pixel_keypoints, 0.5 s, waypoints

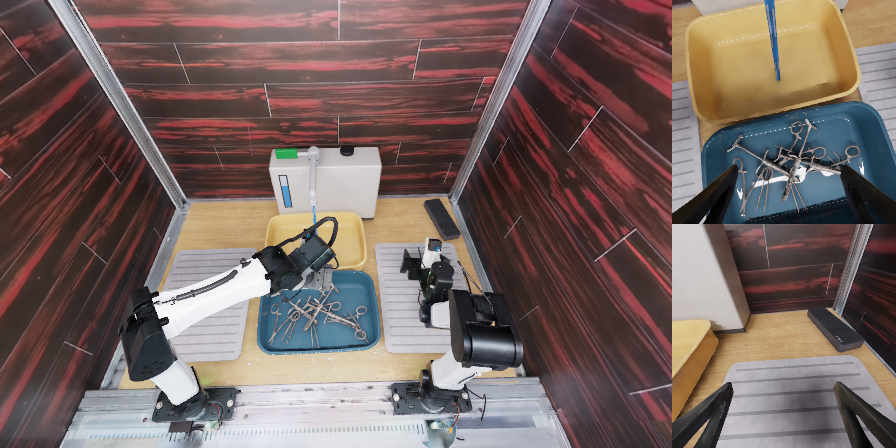R 271 95 931, 2 -59 81, 100 7 3, 95. L -74 137 809, 9 13 99, 99 12 -11, 94. Camera 894, 0 -63 -77

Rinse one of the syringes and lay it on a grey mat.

R593586500 L467591489497597487453587489
